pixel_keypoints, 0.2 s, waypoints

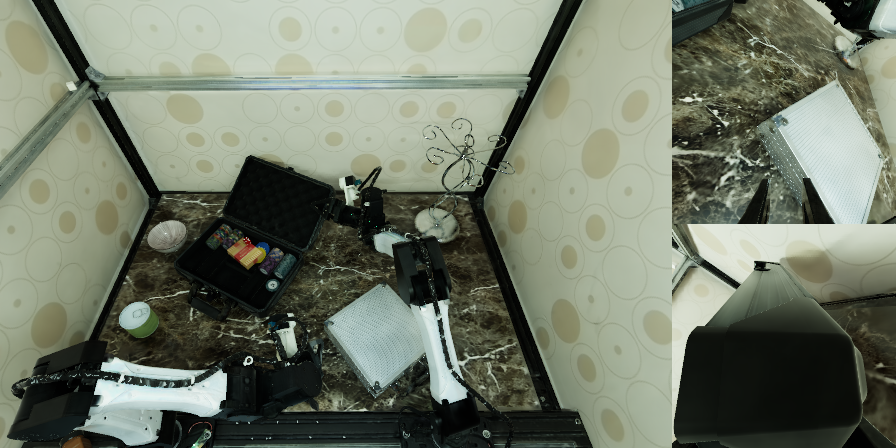R -49 -51 1056, -89 -25 38, 37 12 92, 75. L -49 275 774, 39 -22 89, 83 -33 -44, 24. Camera 892, 1 -64 -77

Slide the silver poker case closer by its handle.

R519487499478468496491479503 L452727487488674488474679486
